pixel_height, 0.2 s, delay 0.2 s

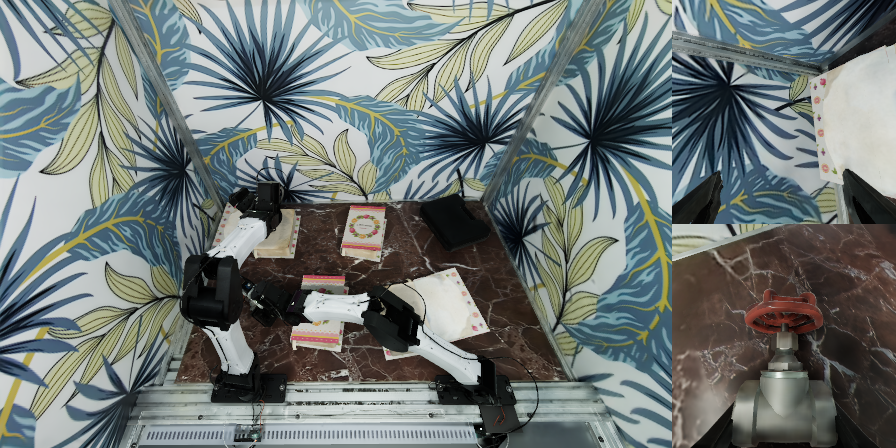R -267 855 374, -63 69 35, 47 -2 88, 58. L -327 651 629, -71 37 59, 42 90 -6, 90. Camera 879, -2 77 64, 100 3 0

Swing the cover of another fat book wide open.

R269295091507499501459 L242207228500500500501
